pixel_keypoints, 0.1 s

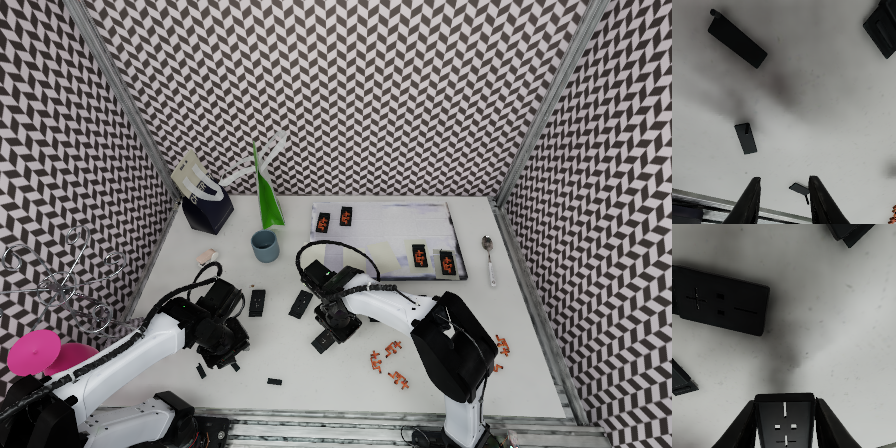R -3 268 856, -8 61 79, 69 60 -39, 38. L -234 311 818, 20 58 79, 76 -60 25, 36. Camera 881, -2 -64 -77

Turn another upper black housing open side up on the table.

R504635519498656515512676513 L379671498404689499386710491
